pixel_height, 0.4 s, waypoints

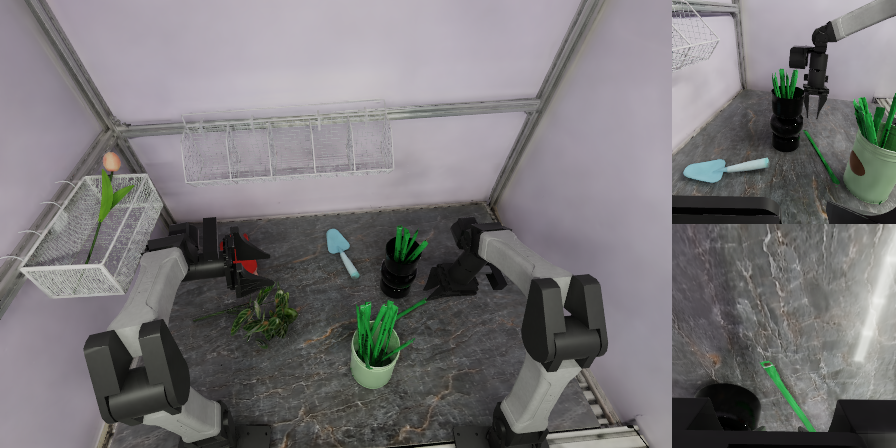R 235 778 426, -22 98 -3, 10 -1 -99, 28. L -173 636 413, 95 18 26, 27 -2 -96, 74. Camera 858, -1 75 66, 100 2 0

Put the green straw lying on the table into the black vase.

R426294062499504498502 L267270222500500500499
